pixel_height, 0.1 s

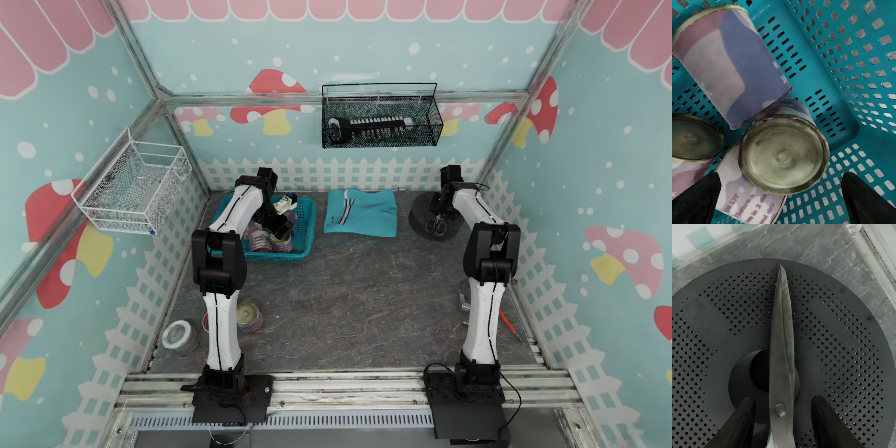R 403 794 687, 23 87 44, 89 1 -46, 37. L -195 770 574, 10 99 13, 78 1 -63, 88. Camera 881, 1 79 62, 100 -1 0

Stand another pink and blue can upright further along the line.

R444209112500500500501 L279233092500500500501
